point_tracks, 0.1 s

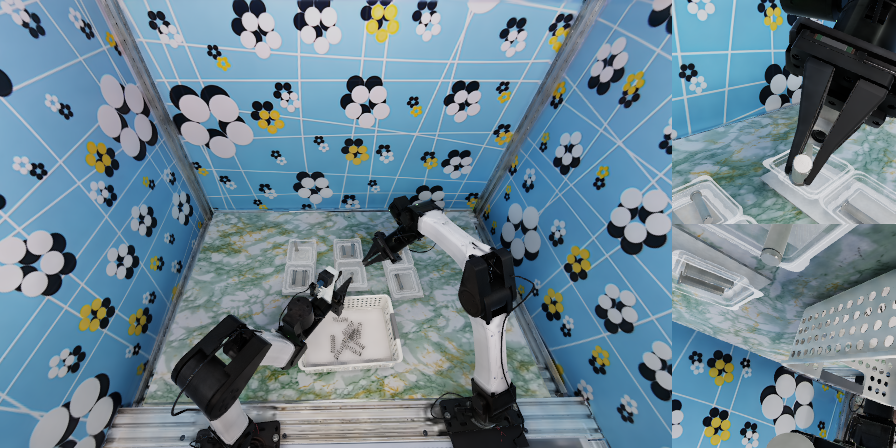R 95 115 853, -74 59 33, 50 80 -33, 11. L 22 154 794, 62 -60 52, 79 44 -43, 32. Camera 878, 1 -66 -75
0: (399.0, 239.3, 0.814)
1: (364.4, 257.7, 0.858)
2: (369.8, 266.2, 0.848)
10: (316.2, 310.3, 0.732)
11: (351.2, 283.2, 0.783)
12: (336.6, 273.6, 0.805)

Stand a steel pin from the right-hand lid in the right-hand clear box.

0: (398.0, 238.5, 0.803)
1: (362.5, 257.5, 0.841)
2: (365.9, 263.2, 0.834)
10: (318.2, 307.7, 0.735)
11: (352.8, 281.1, 0.787)
12: (338.5, 271.9, 0.809)
